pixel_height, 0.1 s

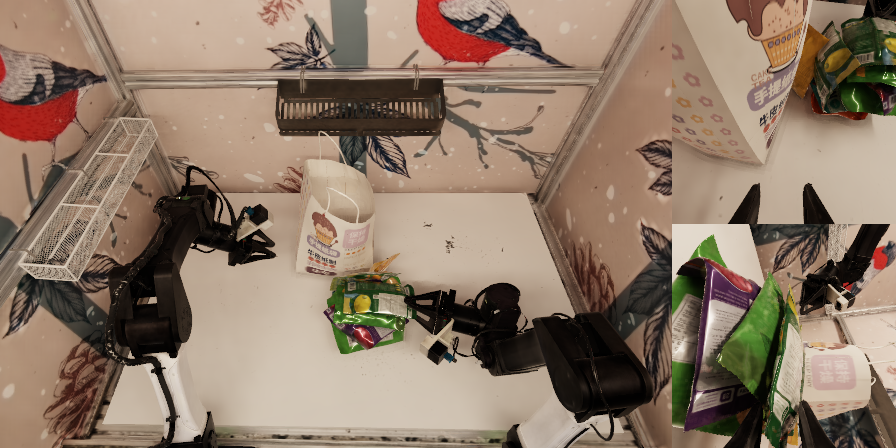R 145 776 409, -94 8 33, -2 -98 17, 26. L -174 741 542, 81 57 12, 16 -2 -99, 30. Camera 909, -2 77 64, 100 2 0

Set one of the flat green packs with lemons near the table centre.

R410304136501501501500 L270249168500500500501
